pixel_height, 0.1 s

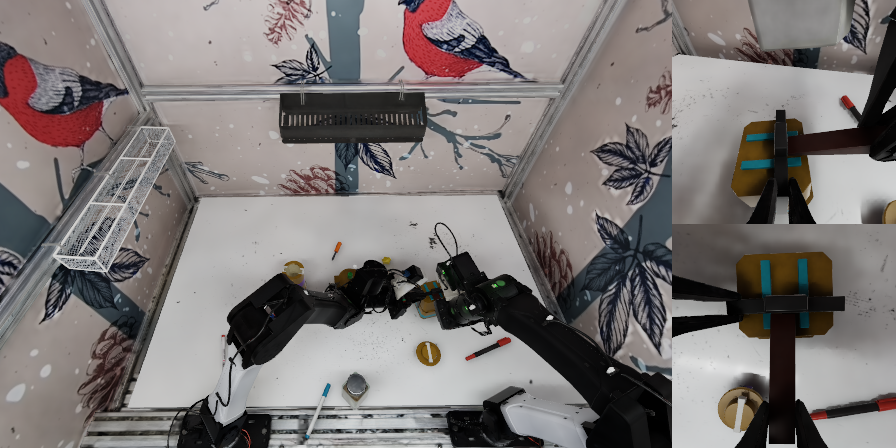R 270 774 346, -3 96 27, 98 -2 19, 16. L 215 790 412, 93 32 20, 21 -1 -98, 10. Camera 883, -1 77 64, 100 1 0

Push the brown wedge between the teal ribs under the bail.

R449319105497500498484 L419295091500500500490
